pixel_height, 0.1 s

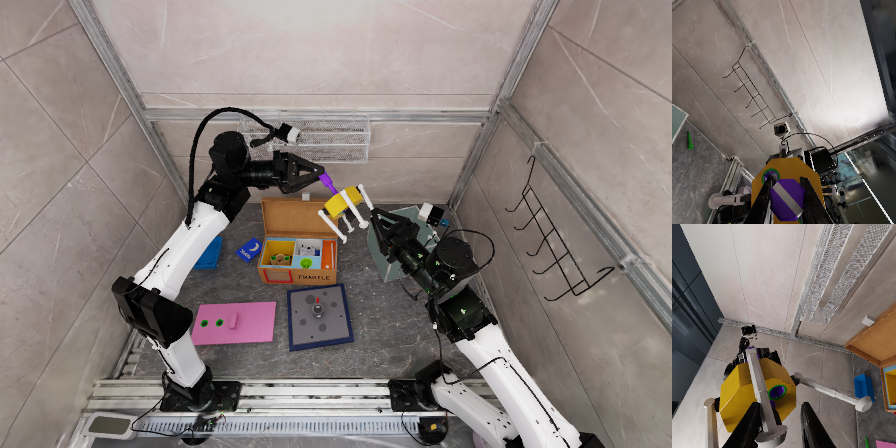R 94 451 400, -57 -10 82, 10 98 19, 28. L -36 397 483, 100 -4 -1, -4 -88 -48, 18. Camera 905, 1 76 65, 100 -1 0

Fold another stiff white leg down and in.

R389227449504495495501 L317173509500499500482
